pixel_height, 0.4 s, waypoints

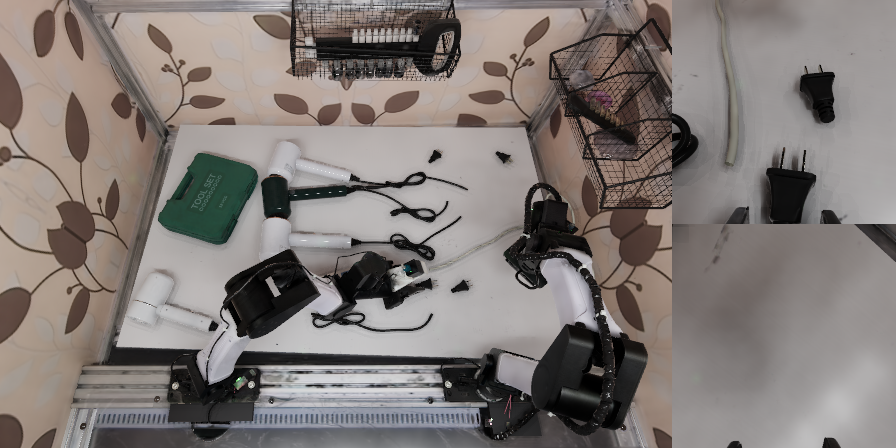R 426 852 337, 26 94 22, 62 1 -79, 33. L 184 916 321, 90 40 19, 20 1 -98, 31. Camera 946, -1 88 47, 100 2 0

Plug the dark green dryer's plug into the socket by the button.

R525267094500500500501 L421285013500501497501
